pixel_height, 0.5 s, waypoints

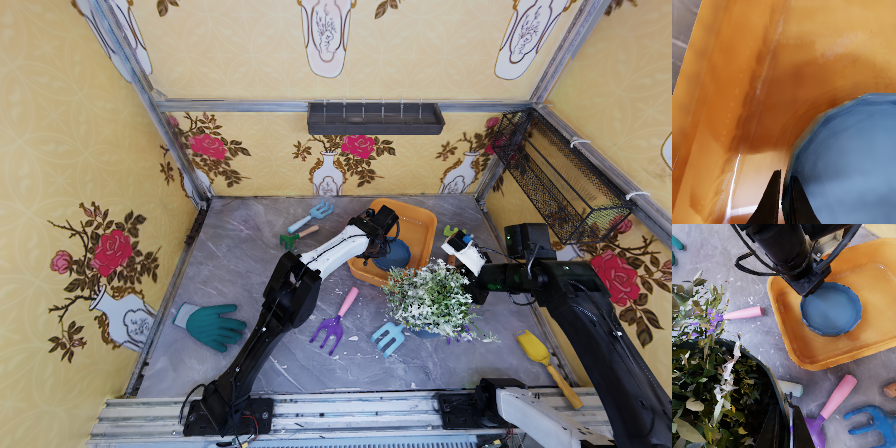R 268 566 309, -54 74 40, 64 5 77, 8. L 120 745 505, 14 91 40, 99 -12 -8, 4. Camera 796, 0 77 64, 100 0 0

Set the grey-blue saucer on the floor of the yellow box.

R447277230500500500492 L369255025501498505520
